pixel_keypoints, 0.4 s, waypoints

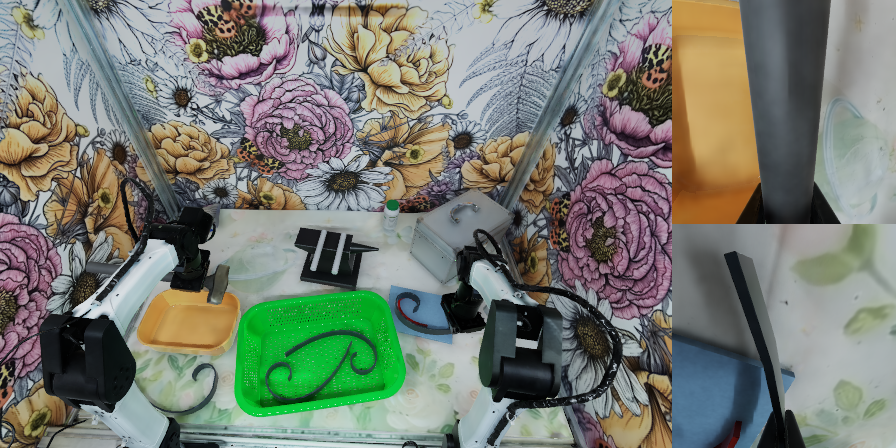R 304 270 869, -1 75 66, 21 65 -74, 4. L -358 143 862, -23 46 86, 7 -87 48, 26. Camera 877, -1 -68 -73

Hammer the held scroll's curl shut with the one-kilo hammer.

R631607496618640502620648509 L351581501353612476350623486
